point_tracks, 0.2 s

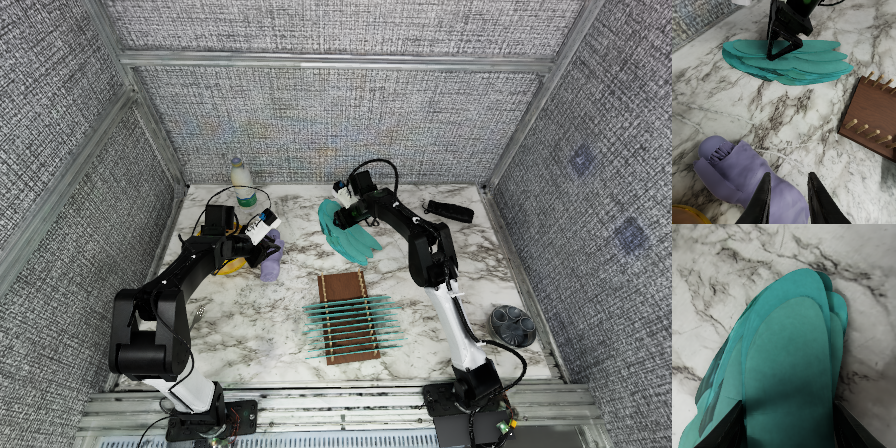R 24 -17 1120, -45 22 86, 75 -43 50, 64. L -175 60 909, 61 3 79, 61 63 -48, 26. Camera 896, 3 -61 -79
0: (361.1, 209.9, 1.016)
1: (333.8, 224.1, 1.099)
2: (351.9, 214.0, 1.141)
10: (237.0, 246.7, 0.814)
11: (277.6, 250.9, 0.898)
12: (269.3, 240.1, 0.920)

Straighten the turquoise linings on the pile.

0: (362.2, 205.2, 0.994)
1: (334.3, 218.8, 1.078)
2: (351.9, 208.8, 1.118)
